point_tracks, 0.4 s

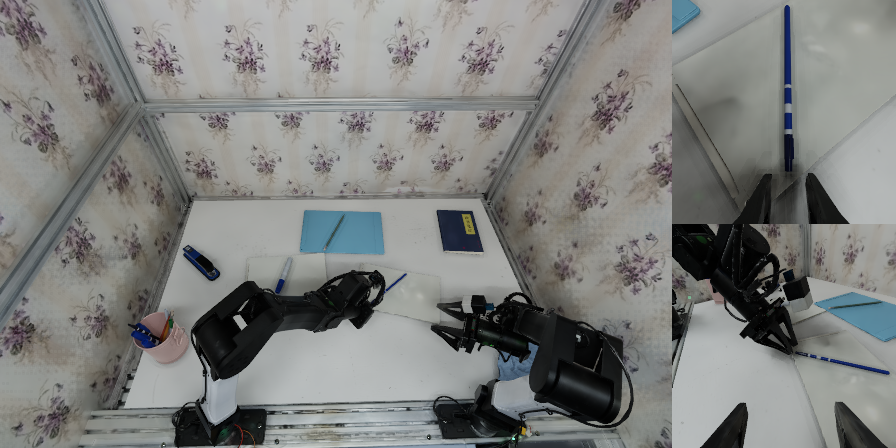R 261 237 814, -91 -23 36, 42 -62 66, 60. L 87 233 926, 49 16 86, 65 58 -48, 21. Camera 882, 2 -65 -76
0: (490.3, 334.3, 0.771)
1: (435.8, 331.1, 0.788)
2: (442.3, 305.2, 0.841)
10: (346.8, 307.6, 0.823)
11: (371.2, 310.2, 0.916)
12: (361.2, 300.0, 0.936)

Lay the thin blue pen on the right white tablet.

0: (490.3, 334.4, 0.771)
1: (435.7, 331.2, 0.788)
2: (442.3, 305.2, 0.841)
10: (342.3, 298.1, 0.758)
11: (369.1, 302.2, 0.851)
12: (358.1, 291.1, 0.871)
